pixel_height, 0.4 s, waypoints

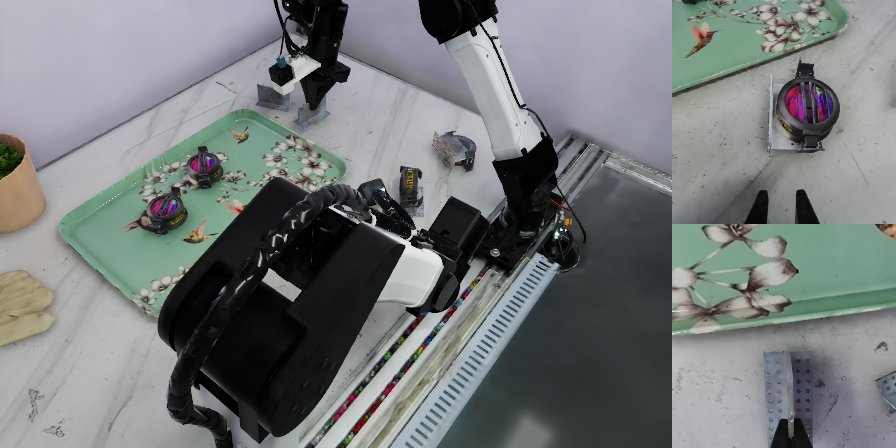R -42 591 846, -21 96 -17, -70 -3 71, 2. L 45 575 454, -37 58 72, 90 4 43, 11. Camera 648, 1 75 66, 100 -1 0

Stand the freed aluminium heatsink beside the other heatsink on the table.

R316109036500500496498 L359259059495501512499
